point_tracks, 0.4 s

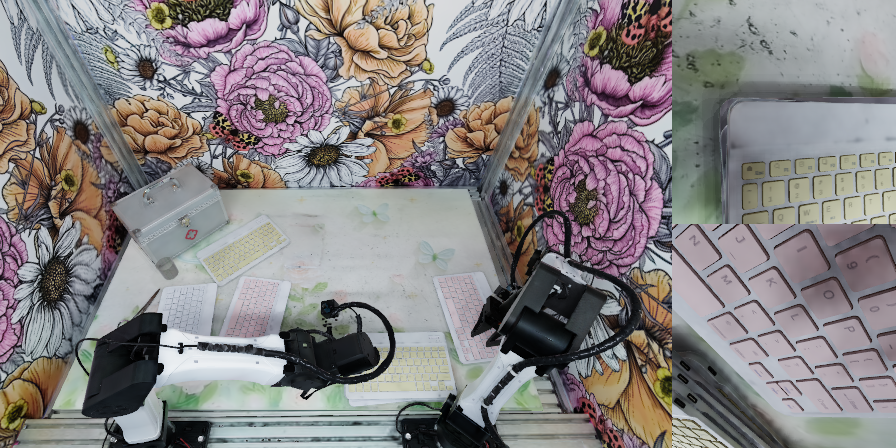R 344 265 845, -45 70 56, 82 57 -4, 39. L 28 282 793, 33 16 93, 93 -23 -29, 41. Camera 877, 0 -65 -76
0: (520.3, 308.0, 0.777)
1: (472.1, 329.7, 0.846)
2: (493.4, 344.3, 0.843)
10: (329.9, 362.6, 0.681)
11: (362.1, 350.1, 0.784)
12: (336.0, 353.6, 0.801)

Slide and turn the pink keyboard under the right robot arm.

0: (515.2, 314.2, 0.794)
1: (468.3, 335.0, 0.863)
2: (489.3, 349.4, 0.860)
10: (330.0, 362.6, 0.681)
11: (362.0, 350.3, 0.784)
12: (336.2, 353.7, 0.801)
